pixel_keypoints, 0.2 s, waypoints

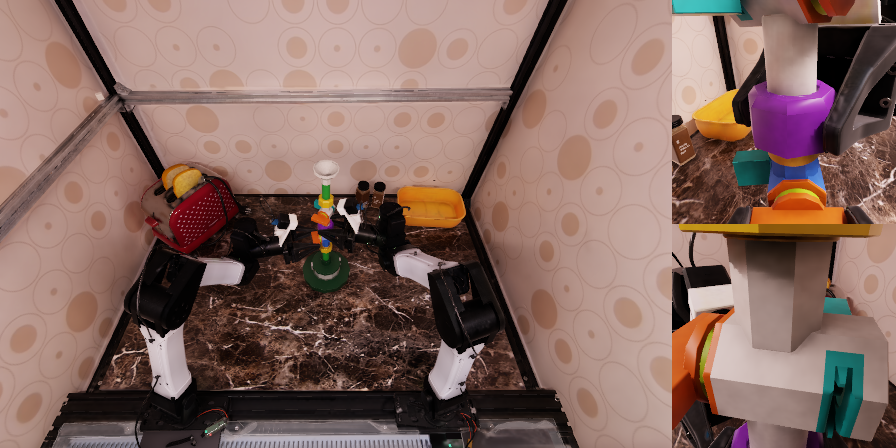R -28 5 836, -96 -19 21, 28 -74 61, 40. L -63 42 865, 98 -17 15, 22 77 -60, 46. Camera 878, 1 -64 -77

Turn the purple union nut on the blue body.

R531526480487509509497491498 L437544478481530505473510495
